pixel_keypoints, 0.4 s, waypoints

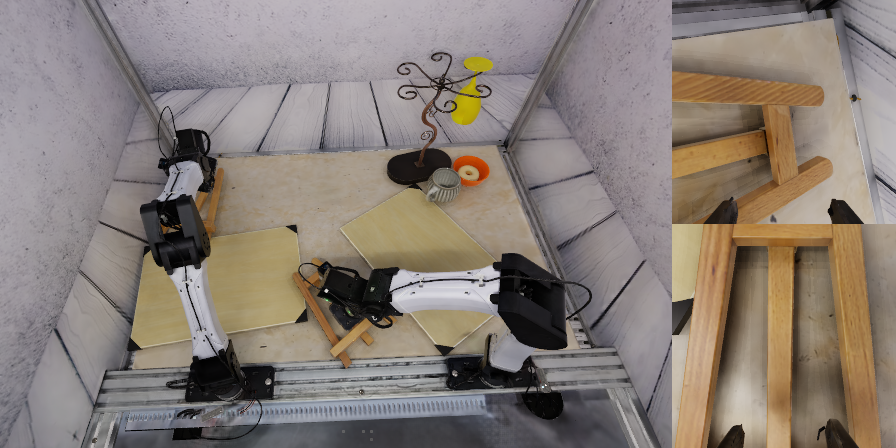R 24 205 857, -22 28 93, 75 -56 35, 45. L -407 -149 1081, -24 -3 97, 22 -97 3, 48. Camera 891, -2 -55 -83

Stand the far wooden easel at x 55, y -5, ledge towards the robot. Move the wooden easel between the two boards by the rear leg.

R522618496500635498517613495 L363422518371419518368446516
